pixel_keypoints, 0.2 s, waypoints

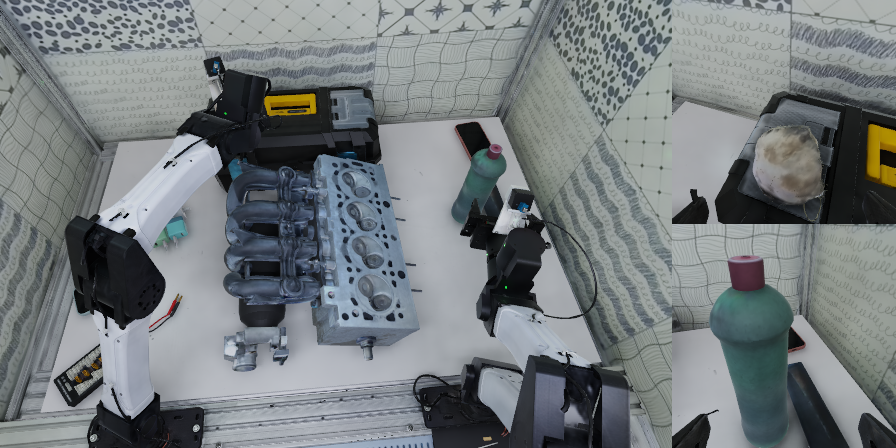R 326 -32 797, 20 -73 65, 98 16 -11, 87. L -224 -227 821, -37 -42 83, 91 -35 23, 88. Camera 826, -1 -53 -85

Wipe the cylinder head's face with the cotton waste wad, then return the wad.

R666546500633470501691483500 L404359519418329517369352516
